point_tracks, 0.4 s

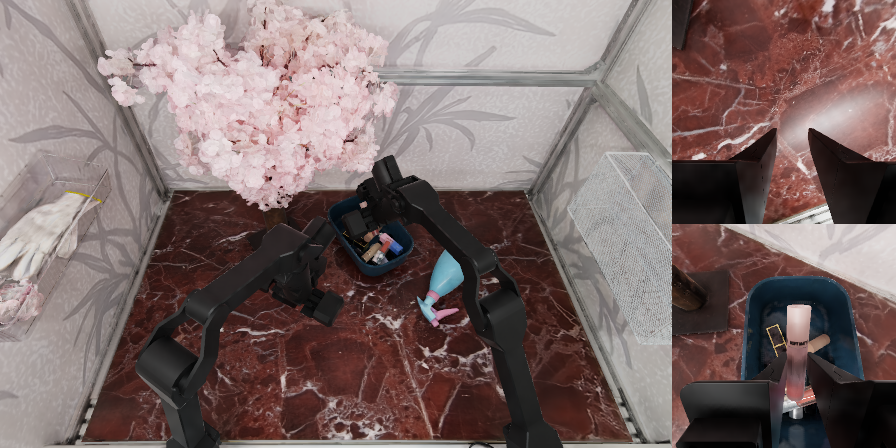R 87 -11 983, -27 16 95, 88 -37 31, 15. L -77 183 846, 1 60 80, 87 39 -31, 28. Camera 874, 1 -64 -77
0: (389.4, 210.2, 0.869)
1: (364.7, 222.0, 0.977)
2: (376.4, 216.9, 0.988)
10: (295.7, 281.1, 0.750)
11: (310.1, 313.0, 0.838)
12: (291.6, 303.0, 0.853)

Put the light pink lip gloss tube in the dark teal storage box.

0: (387.4, 213.1, 0.883)
1: (365.8, 223.2, 0.994)
2: (372.4, 220.3, 1.000)
10: (295.7, 281.1, 0.750)
11: (310.3, 313.2, 0.838)
12: (291.6, 303.1, 0.853)
